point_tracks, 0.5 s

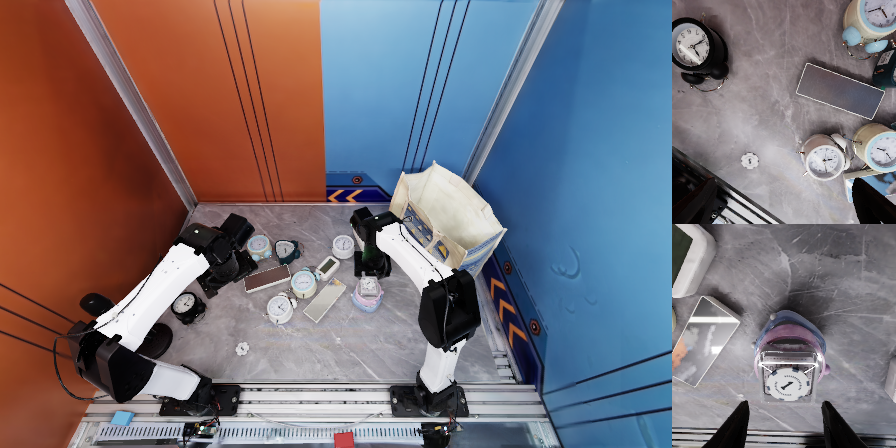R 102 158 852, -2 63 78, 100 0 2, 54. L -288 155 773, -16 47 87, 77 -49 41, 94. Camera 901, 0 -65 -76
0: (374.0, 254.3, 0.759)
1: (357.2, 275.7, 0.852)
2: (381.2, 275.7, 0.853)
10: (224.0, 265.0, 0.669)
11: (250.4, 268.5, 0.796)
12: (212.5, 292.0, 0.749)

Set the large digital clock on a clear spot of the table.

0: (380.1, 238.9, 0.786)
1: (361.1, 257.8, 0.885)
2: (385.4, 256.3, 0.891)
10: (224.0, 265.1, 0.669)
11: (250.4, 268.6, 0.796)
12: (212.4, 292.1, 0.749)
